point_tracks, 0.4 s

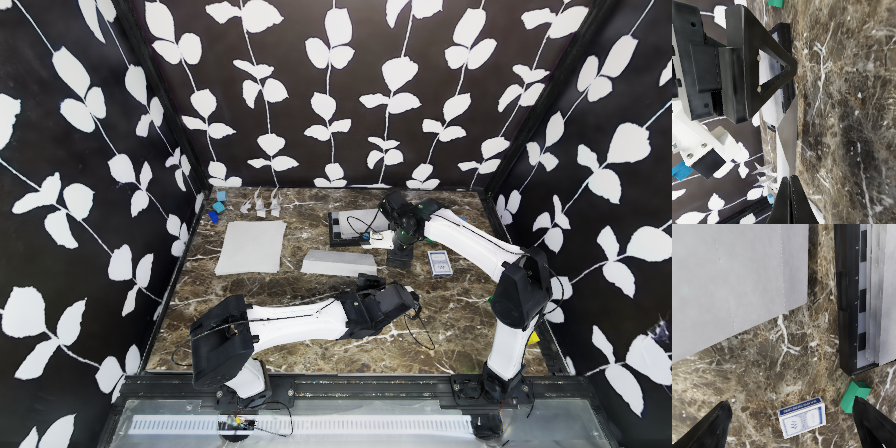R 174 85 893, -6 43 90, 12 -89 43, 87. L 92 148 796, 12 -33 94, -7 94 34, 1. Camera 885, 2 -62 -79
0: (405.0, 237.0, 0.785)
1: (393.5, 269.7, 0.870)
2: (394.9, 236.2, 0.916)
10: (369.9, 305.6, 0.684)
11: (369.9, 282.7, 0.800)
12: (370.8, 275.8, 0.793)

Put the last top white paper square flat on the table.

0: (405.1, 237.0, 0.785)
1: (393.5, 269.8, 0.870)
2: (394.9, 236.1, 0.916)
10: (390.5, 315.7, 0.683)
11: (385.5, 291.4, 0.800)
12: (386.6, 284.9, 0.793)
